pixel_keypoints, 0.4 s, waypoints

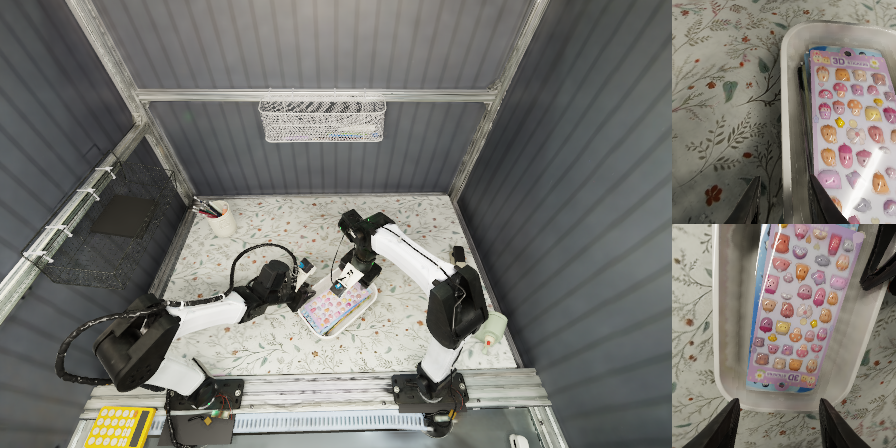R 57 169 819, -15 67 73, -76 -55 35, 58. L -86 210 877, 62 9 78, 64 52 -56, 31. Camera 876, 0 -64 -77

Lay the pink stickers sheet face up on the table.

R528549501528595503510573499 L443607501477607503470594497
